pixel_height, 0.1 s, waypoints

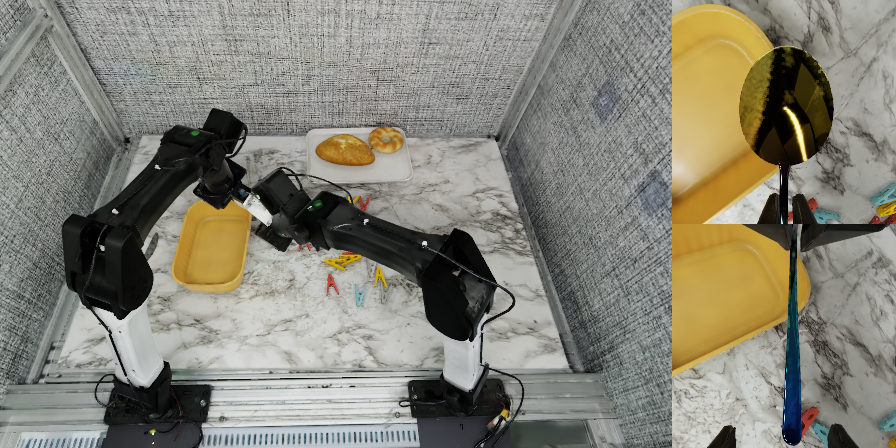R -124 721 487, -42 76 50, 50 -27 83, 46. L -230 724 563, -4 95 31, 53 -25 81, 9. Camera 886, 2 83 56, 100 -2 0

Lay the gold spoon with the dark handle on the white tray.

R273222157499501500499 L229195162500500499491
